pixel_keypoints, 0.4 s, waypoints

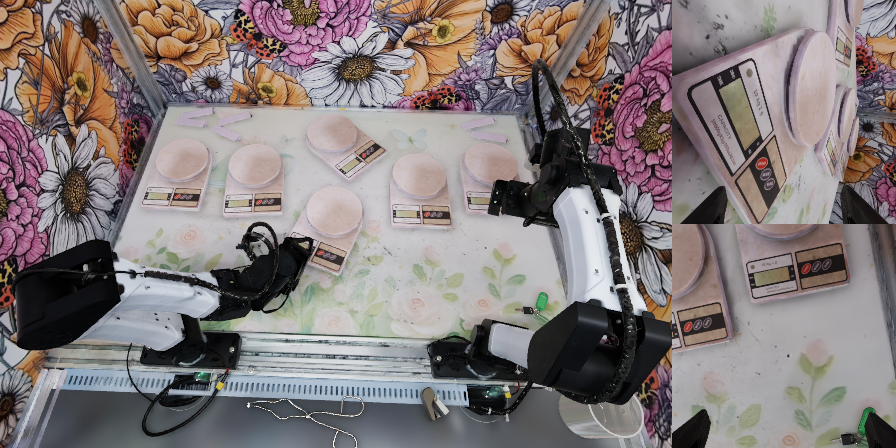R 370 -28 772, 10 14 99, 97 22 -13, 92. L -74 66 855, 43 -37 83, 37 -76 -53, 68. Camera 842, 0 -51 -86

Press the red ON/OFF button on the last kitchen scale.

R705462500651470500710489499 L438559481480530501462551480
